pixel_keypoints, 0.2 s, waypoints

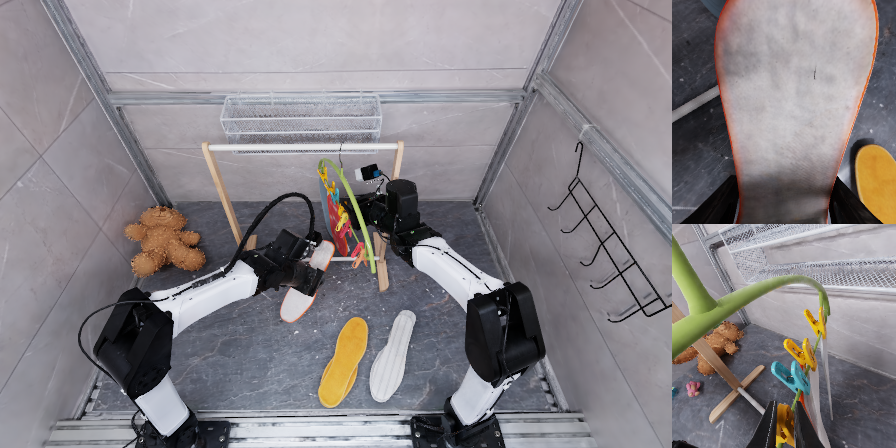R 25 -59 850, -69 -37 63, 73 -32 60, 13. L -66 141 890, 37 22 90, 83 35 -43, 60. Camera 895, 0 -66 -75

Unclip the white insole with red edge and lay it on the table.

R546489498500470485519459510 L451588480481609487458593479
